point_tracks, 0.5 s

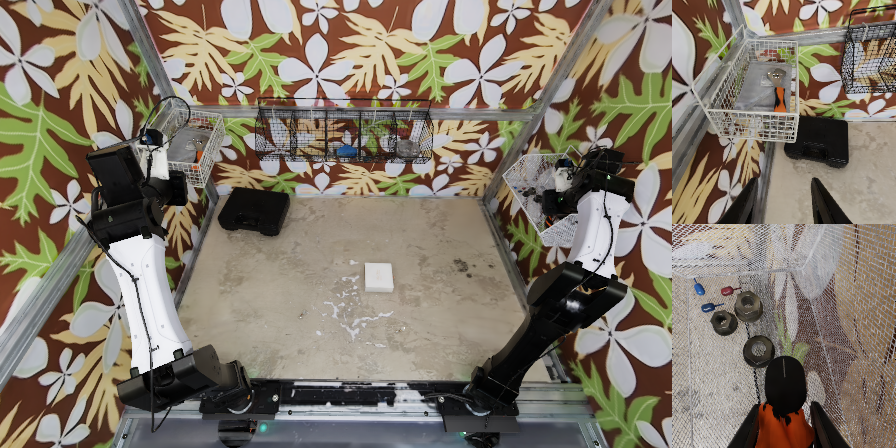R 613 -47 813, 28 11 95, 96 1 -28, 36. L -367 -106 645, -15 -44 89, 98 3 18, 40. Camera 885, 0 -63 -78
0: (574.6, 199.2, 0.698)
1: (541.2, 207.3, 0.821)
2: (564.5, 207.2, 0.805)
10: (149.8, 195.7, 0.539)
11: (187.1, 177.8, 0.651)
12: (158.3, 176.2, 0.640)

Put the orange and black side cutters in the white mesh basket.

0: (574.0, 201.4, 0.697)
1: (546.2, 208.6, 0.815)
2: (554.5, 208.6, 0.810)
10: (149.9, 195.7, 0.539)
11: (187.1, 177.8, 0.651)
12: (158.3, 176.1, 0.640)
